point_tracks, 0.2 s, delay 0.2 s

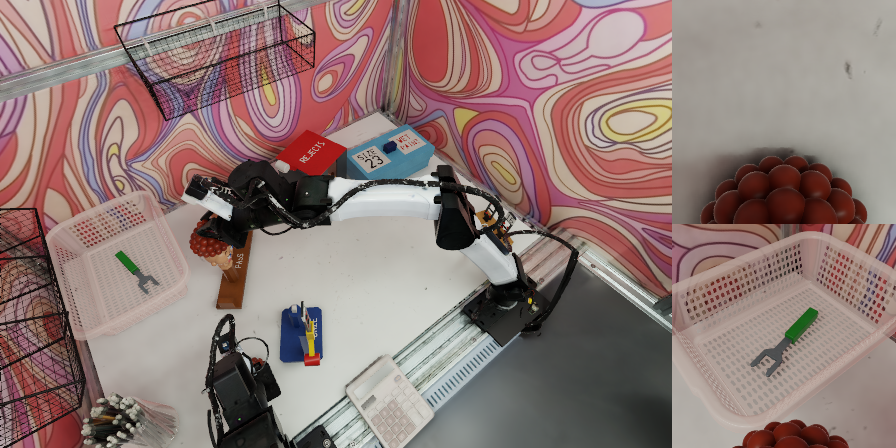R -262 4 689, -91 19 38, 7 -81 58, 26. L -182 309 708, -28 1 96, 88 -40 26, 25. Camera 805, -1 -58 -81
0: (253.7, 214.0, 0.643)
1: (201.6, 235.6, 0.675)
2: (208.2, 216.9, 0.702)
10: (249.9, 402.3, 0.593)
11: (257.9, 368.4, 0.714)
12: (237.0, 379.6, 0.702)

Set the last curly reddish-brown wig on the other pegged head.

0: (254.3, 214.3, 0.645)
1: (204.6, 230.7, 0.686)
2: (207.5, 222.6, 0.697)
10: (230.7, 366.5, 0.545)
11: (238.5, 312.9, 0.649)
12: (228.0, 316.0, 0.647)
